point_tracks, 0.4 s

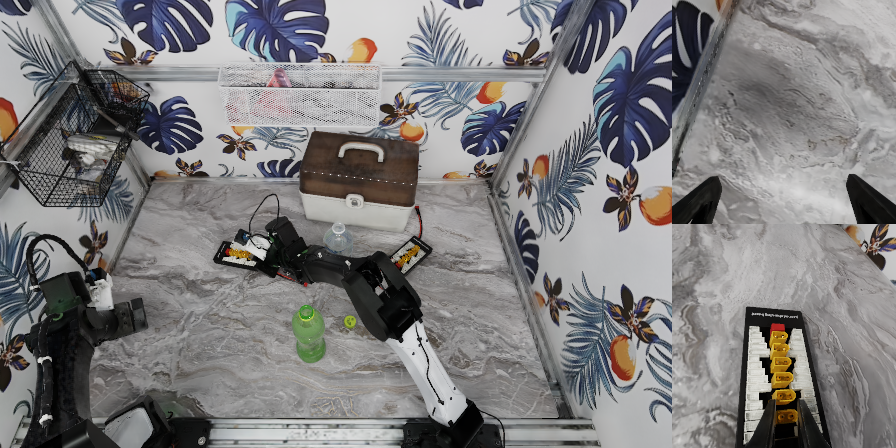R -224 83 1008, -73 2 68, 33 -86 39, 16. L -476 216 816, -17 19 97, 94 -26 21, 92. Camera 885, 0 -62 -78
0: (281.7, 256.1, 0.926)
1: (251.1, 260.6, 1.001)
2: (256.7, 248.7, 1.015)
10: (95.5, 326.2, 0.700)
11: (147.2, 313.7, 0.828)
12: (93.1, 330.0, 0.804)

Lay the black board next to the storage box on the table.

0: (281.6, 256.6, 0.928)
1: (252.6, 257.3, 1.007)
2: (255.7, 250.8, 1.015)
10: (95.5, 326.3, 0.700)
11: (147.3, 313.8, 0.828)
12: (93.1, 330.1, 0.804)
